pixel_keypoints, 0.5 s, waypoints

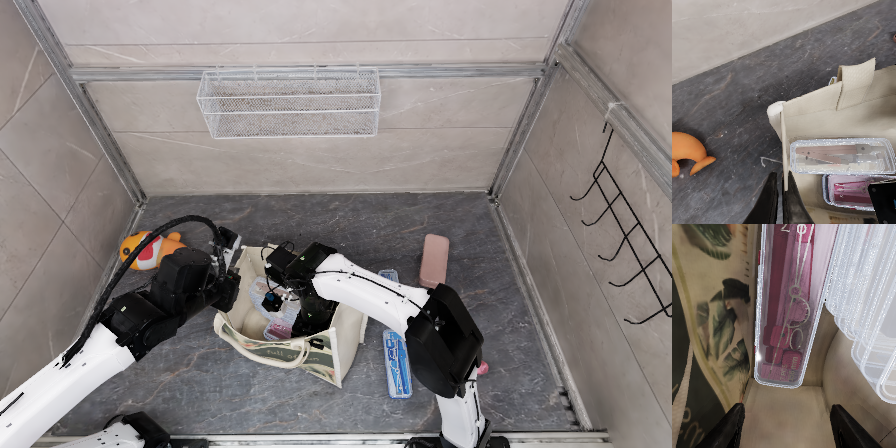R -38 235 811, 1 68 73, 33 -70 64, 63. L -212 99 771, 24 -19 95, 91 38 -16, 3. Camera 886, -1 -65 -76

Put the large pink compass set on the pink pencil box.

R479639560474704552485660548 L363604500401574501394570499
